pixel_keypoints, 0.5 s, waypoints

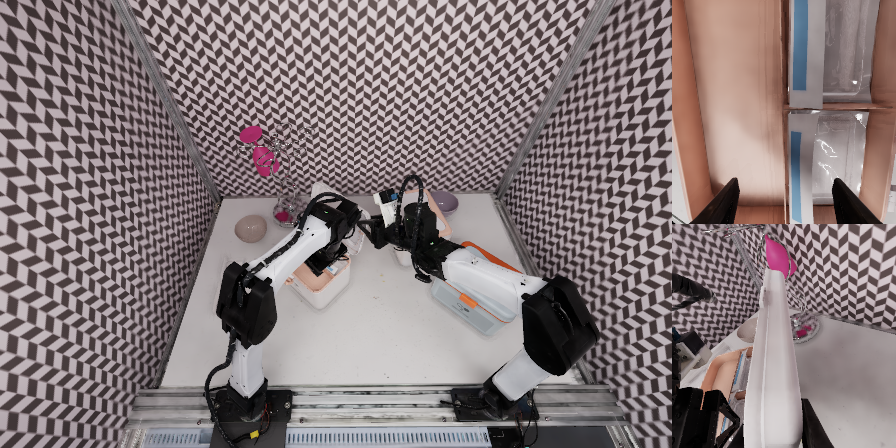R 79 -4 820, -72 -29 64, 70 -33 64, 24. L -39 113 847, -15 47 87, 71 -56 43, 66. Camera 878, -3 -63 -78

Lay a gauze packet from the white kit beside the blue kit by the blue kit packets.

R564517499524501503532495497 L492533498496547496476571500
